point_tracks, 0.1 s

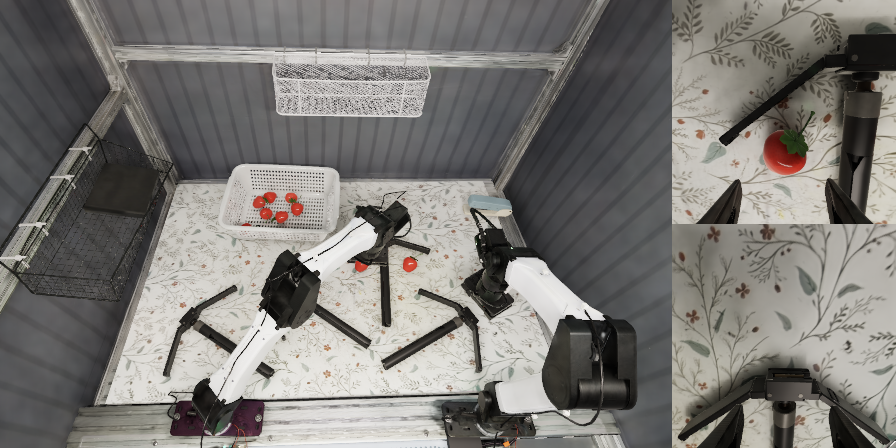R 372 204 893, 13 54 83, 48 70 -53, 58. L 81 98 991, -7 37 93, 100 9 5, 58. Camera 912, 2 -60 -80
0: (492.0, 284.7, 0.793)
1: (470.2, 291.1, 0.913)
2: (491.5, 315.8, 0.872)
10: (371.3, 245.4, 0.880)
11: (377.7, 259.6, 0.993)
12: (350.7, 257.3, 0.989)

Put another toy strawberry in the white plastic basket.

0: (492.0, 284.7, 0.793)
1: (470.2, 291.0, 0.913)
2: (491.5, 315.8, 0.872)
10: (370.2, 249.5, 0.906)
11: (377.1, 262.4, 1.019)
12: (350.7, 260.2, 1.016)
